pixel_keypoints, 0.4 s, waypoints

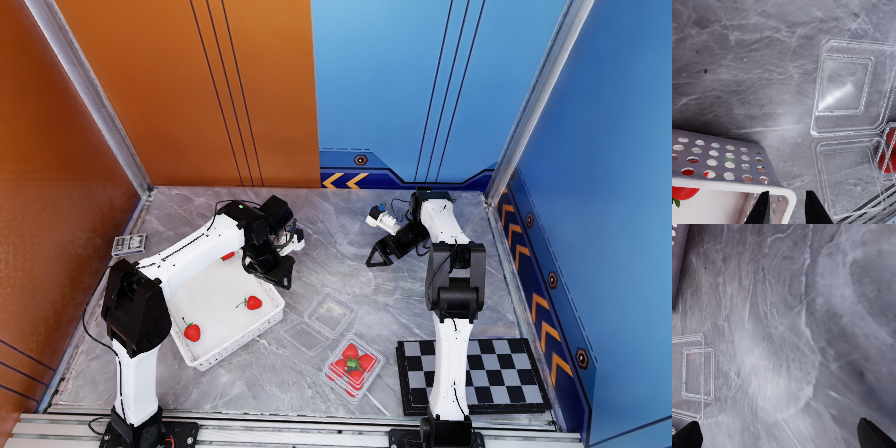R 116 90 1013, -63 52 58, 54 -24 80, 93. L -127 146 909, 27 67 69, 83 21 -52, 22. Camera 920, -1 -64 -77

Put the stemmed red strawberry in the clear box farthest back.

R575516500532560496552539503 L391564460421598489403588482
